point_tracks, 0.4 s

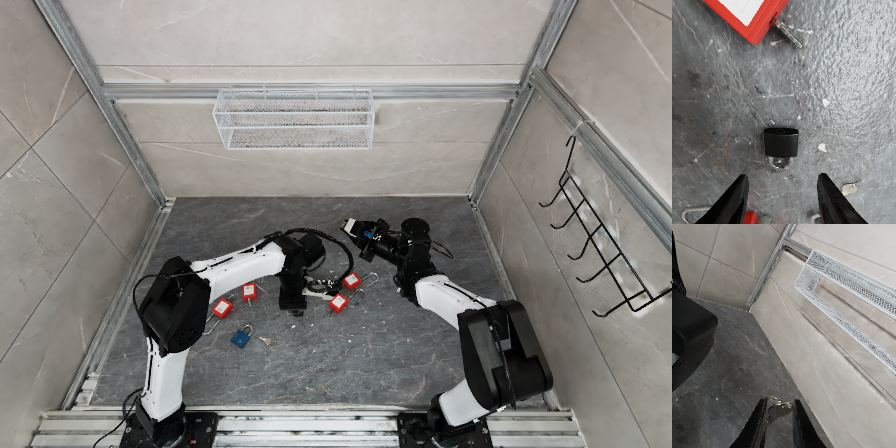R 28 7 810, -80 -41 43, 48 -88 6, 16. L -108 214 893, 0 65 76, 1 76 -65, 52. Camera 880, 0 -65 -76
0: (389.6, 248.3, 0.758)
1: (343.9, 233.1, 0.809)
2: (350.8, 220.5, 0.811)
10: (291.9, 279.3, 0.802)
11: (295.4, 314.7, 0.869)
12: (297.3, 290.7, 0.916)

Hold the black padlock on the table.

0: (389.4, 248.9, 0.760)
1: (345.3, 231.4, 0.812)
2: (349.3, 224.1, 0.813)
10: (291.8, 279.3, 0.802)
11: (295.3, 314.8, 0.869)
12: (297.2, 290.6, 0.916)
